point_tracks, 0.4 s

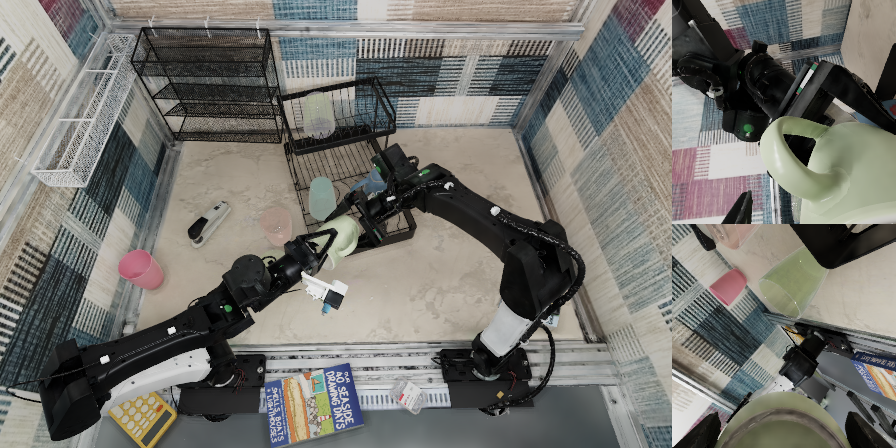R 9 18 819, -80 48 34, 57 78 25, 73. L -12 29 738, 76 -57 32, -8 40 91, 36. Camera 920, -2 -51 -86
0: (386.6, 204.9, 0.778)
1: (328.0, 215.6, 0.808)
2: (352.1, 248.3, 0.831)
10: (281.5, 275.9, 0.700)
11: (329.0, 243.5, 0.764)
12: (330.7, 233.3, 0.713)

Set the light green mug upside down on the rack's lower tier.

0: (391.3, 199.9, 0.779)
1: (338.0, 217.4, 0.815)
2: (351.3, 235.2, 0.831)
10: (266.3, 290.1, 0.684)
11: (315.1, 257.9, 0.754)
12: (317.2, 246.8, 0.705)
